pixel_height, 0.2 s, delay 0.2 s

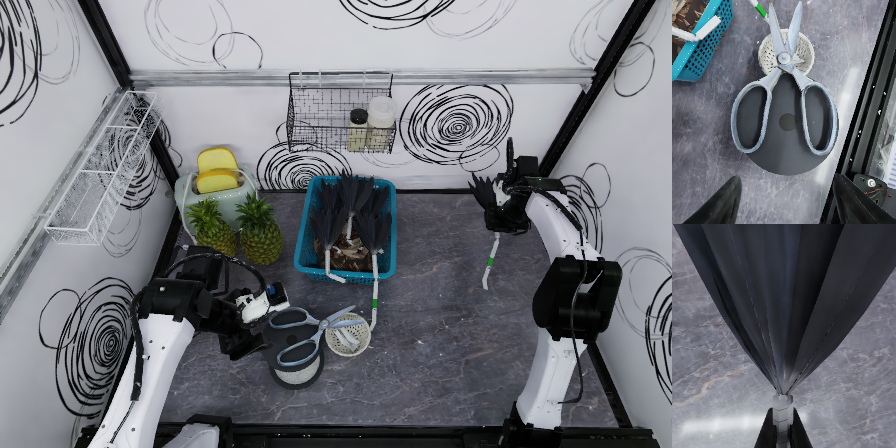R 415 777 621, 3 93 37, 100 0 -7, 9. L -149 709 308, 50 85 17, 33 -1 -94, 66. Camera 929, 0 78 63, 100 0 0

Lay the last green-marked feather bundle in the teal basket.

R475223191513496500491 L262329220500500500499
